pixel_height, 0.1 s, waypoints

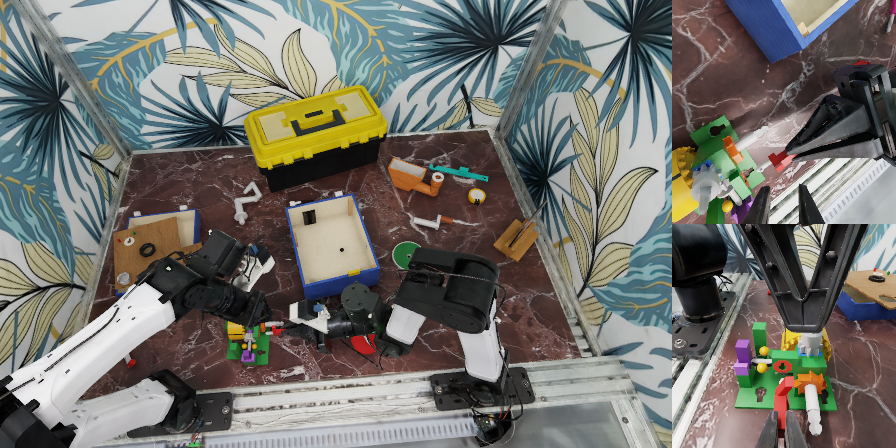R -114 814 266, -97 23 -5, -5 0 100, 7. L -154 750 279, 45 89 9, 84 -38 -38, 21. Camera 882, -1 84 55, 100 1 0

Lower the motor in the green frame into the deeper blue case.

R287331068498500500493 L241330119482469532499
